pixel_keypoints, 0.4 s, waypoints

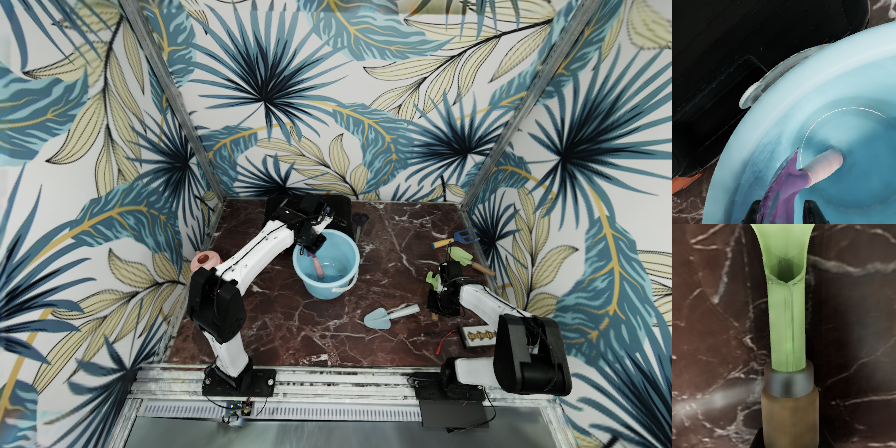R 348 297 890, 2 50 87, 95 25 -16, 22. L -76 60 850, 12 26 96, 77 58 -25, 22. Camera 886, 3 -62 -78

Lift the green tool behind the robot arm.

R613610479597620480604623484 L468508477483528478471515482
